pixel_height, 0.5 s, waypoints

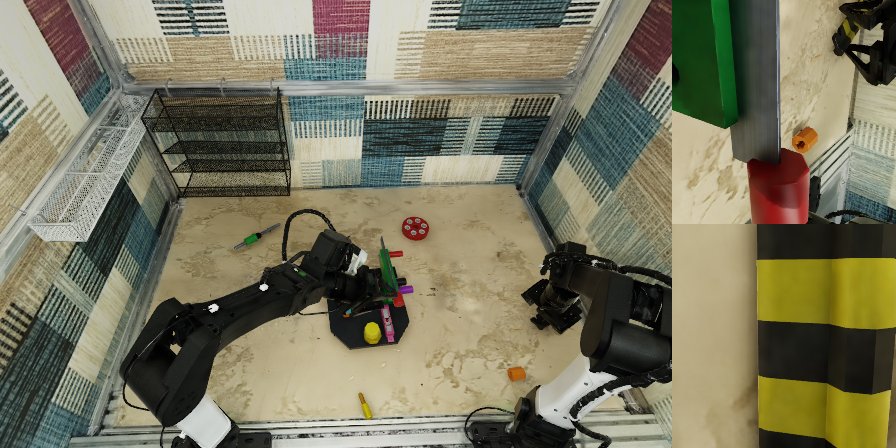R 512 857 439, 21 96 16, 51 3 -86, 70. L 97 707 400, 84 54 7, 54 -84 6, 44. Camera 872, -1 76 65, 100 1 0

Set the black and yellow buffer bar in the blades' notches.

R545316012497499499501 L385299165500500500501
